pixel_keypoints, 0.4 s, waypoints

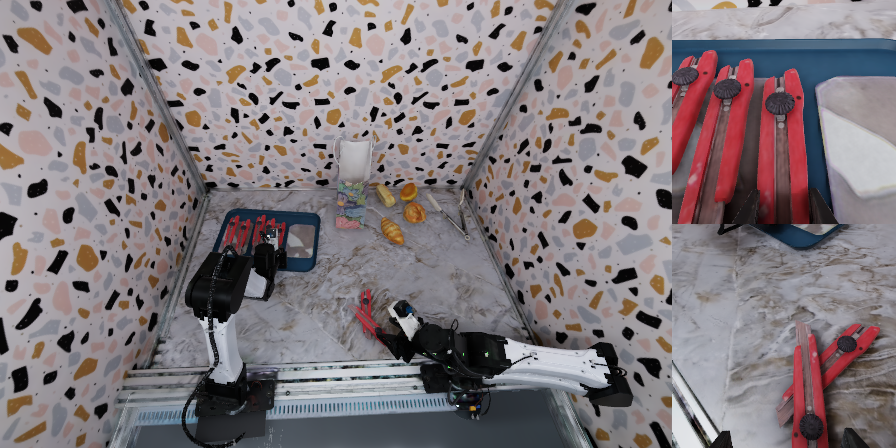R 139 287 762, -69 -6 72, 66 -46 60, 60. L -216 84 1017, 1 -44 90, 100 5 1, 28. Camera 882, 3 -62 -79

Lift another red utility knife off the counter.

R594688533549686547567652542 L434562499444534498438534499
